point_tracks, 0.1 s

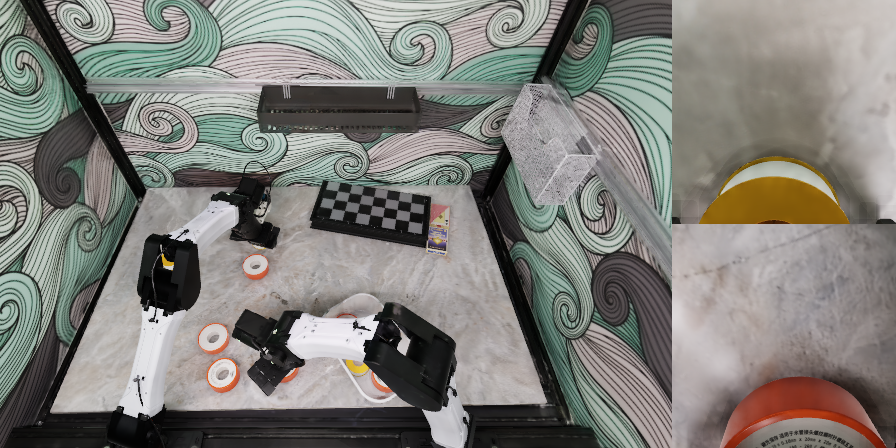R -129 325 854, -18 51 84, 65 -58 49, 91. L -225 49 1098, 8 38 92, 96 21 -17, 84. Camera 888, 1 -64 -77
0: (282.9, 353.3, 0.754)
1: (262.0, 384.1, 0.827)
2: (296.8, 346.9, 0.882)
10: (248.1, 225.3, 0.988)
11: (276.5, 244.6, 1.089)
12: (243.9, 236.8, 1.107)

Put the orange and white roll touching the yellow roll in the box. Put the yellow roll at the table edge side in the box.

0: (285.1, 353.7, 0.759)
1: (264.0, 384.2, 0.832)
2: (298.9, 347.5, 0.887)
10: (247.8, 224.4, 0.987)
11: (276.8, 242.6, 1.090)
12: (244.1, 234.9, 1.108)
